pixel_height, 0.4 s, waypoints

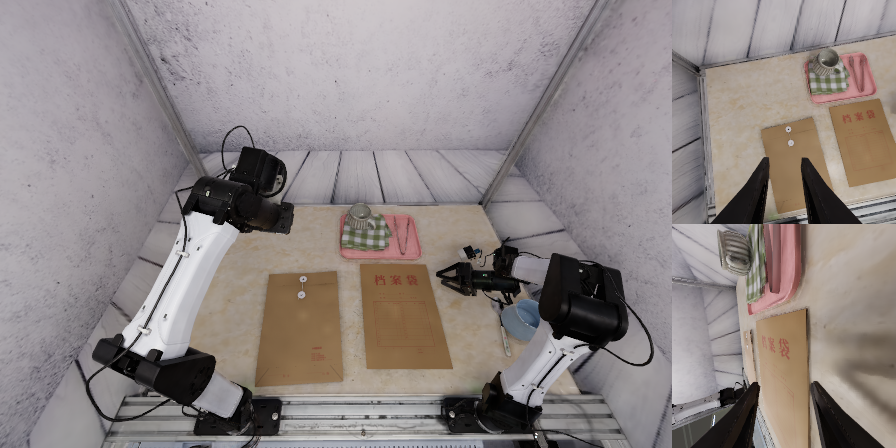R 342 745 418, -80 51 33, 52 85 -5, 50. L -139 462 418, 10 82 56, 98 0 -18, 30. Camera 802, -1 75 66, 100 1 0

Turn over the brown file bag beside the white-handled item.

R443278056502495504501 L281220339500500501501
